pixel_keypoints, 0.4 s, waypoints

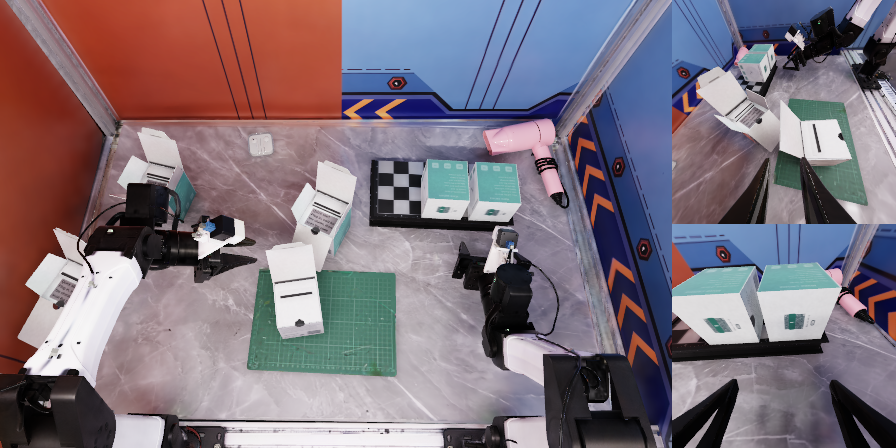R 314 56 949, 9 -63 77, 99 11 -3, 94. L -157 49 807, 87 7 49, 13 92 -36, 30. Camera 950, -1 -44 -90

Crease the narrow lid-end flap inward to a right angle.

R659603500 L344533503415560501413516504
